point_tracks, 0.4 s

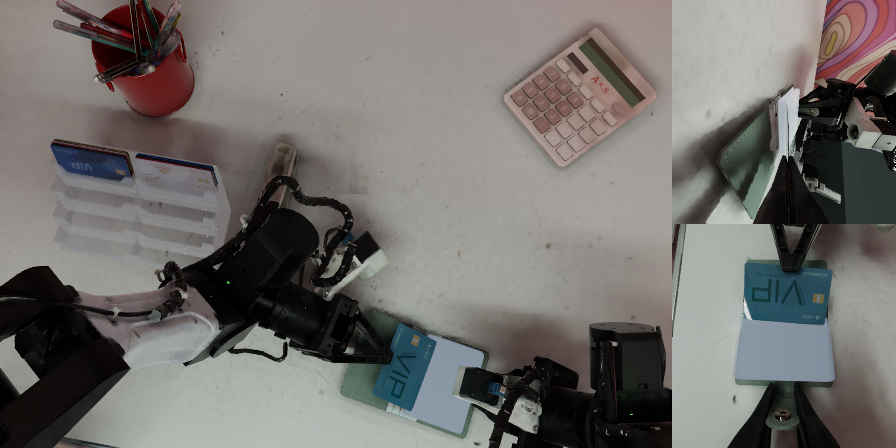R 171 197 773, -59 2 81, 31 -92 25, 21. L 50 146 765, 84 46 28, 37 -11 -92, 0. Camera 817, -1 -24 -97
0: (579.1, 420.5, 0.676)
1: (481.9, 415.4, 0.768)
2: (491.1, 380.2, 0.778)
10: (288.5, 308.6, 0.731)
11: (384.5, 354.7, 0.755)
12: (376.8, 353.6, 0.774)

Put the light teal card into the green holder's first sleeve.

0: (578.9, 420.5, 0.676)
1: (484.1, 406.4, 0.771)
2: (488.6, 389.1, 0.776)
10: (292.1, 308.0, 0.725)
11: (388.8, 354.5, 0.749)
12: (381.1, 353.2, 0.768)
